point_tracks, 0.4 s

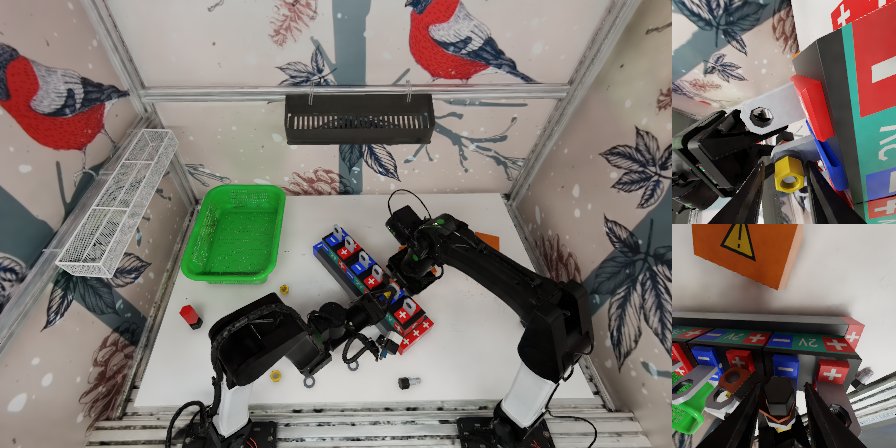R 165 150 841, -12 54 83, 59 71 -38, 41. L 129 172 828, 79 -47 39, -24 34 91, 39. Camera 887, 0 -64 -77
0: (417.3, 262.7, 0.741)
1: (393.7, 274.7, 0.853)
2: (410.0, 293.7, 0.830)
10: (350.6, 322.0, 0.782)
11: (384.0, 295.5, 0.855)
12: (393.2, 291.8, 0.801)

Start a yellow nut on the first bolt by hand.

0: (425.5, 255.8, 0.731)
1: (401.4, 268.6, 0.843)
2: (418.8, 287.7, 0.820)
10: (350.1, 322.5, 0.783)
11: (383.3, 296.2, 0.857)
12: (392.7, 292.4, 0.802)
